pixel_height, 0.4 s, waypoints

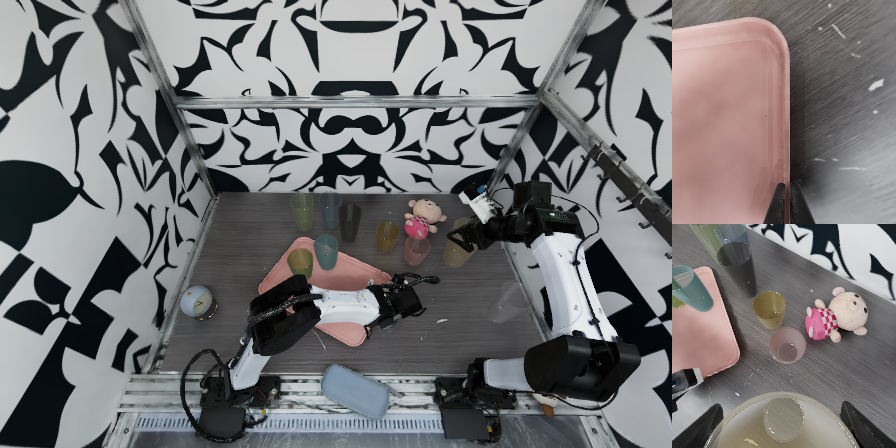R 334 608 481, -43 71 56, 80 0 60, 80. L 133 860 364, 9 88 46, 86 17 -49, 3. Camera 896, 0 78 63, 100 0 0

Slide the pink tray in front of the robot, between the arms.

R462228288500500500489 L396310048502486501497
